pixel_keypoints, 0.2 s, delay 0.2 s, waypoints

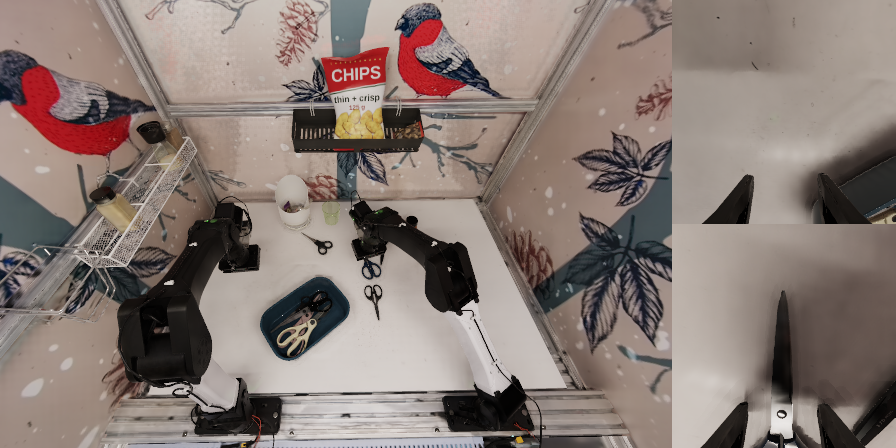R 105 112 924, -5 50 86, 95 -23 19, 46. L -260 129 774, 1 46 89, 100 -8 3, 43. Camera 796, -1 -64 -77

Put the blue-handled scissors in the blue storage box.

R535526504520551502539543505 L400542501426562501402565500
